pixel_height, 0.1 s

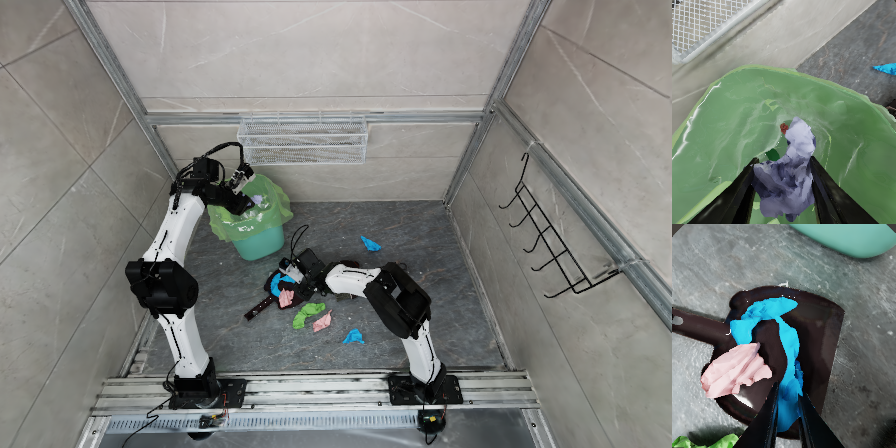R -127 870 439, -47 83 29, 51 -1 86, 16. L -306 646 641, 31 75 58, 78 15 -61, 53. Camera 902, 0 77 64, 100 0 0

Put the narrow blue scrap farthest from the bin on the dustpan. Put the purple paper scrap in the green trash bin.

R300289020498498499498 L242199259505495500498
